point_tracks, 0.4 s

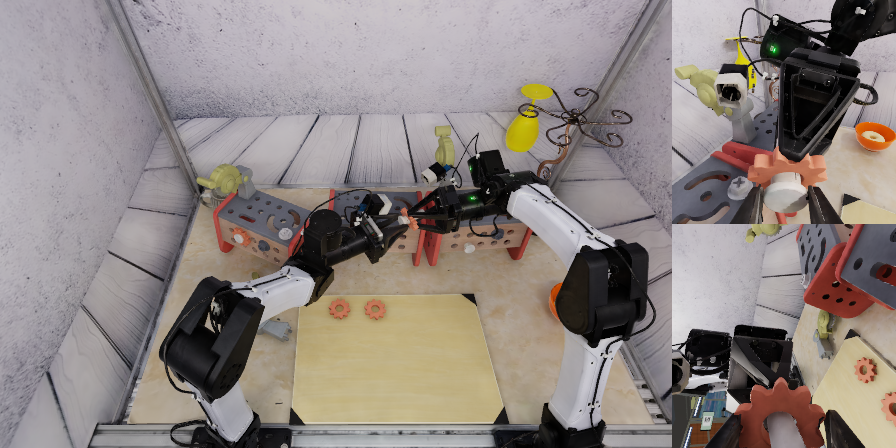R 168 -14 780, -97 21 12, 20 43 88, 50. L 133 -1 773, 89 -35 28, 45 71 -55, 26. Camera 848, -2 -65 -76
0: (471.0, 205.2, 0.765)
1: (414.2, 209.9, 0.749)
2: (414.6, 224.4, 0.810)
10: (348.4, 243.9, 0.740)
11: (404.1, 231.2, 0.761)
12: (392.4, 215.9, 0.786)

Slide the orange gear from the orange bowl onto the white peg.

0: (471.0, 205.2, 0.765)
1: (414.2, 211.3, 0.755)
2: (414.5, 223.2, 0.805)
10: (352.9, 247.9, 0.756)
11: (405.7, 226.9, 0.767)
12: (398.1, 217.3, 0.783)
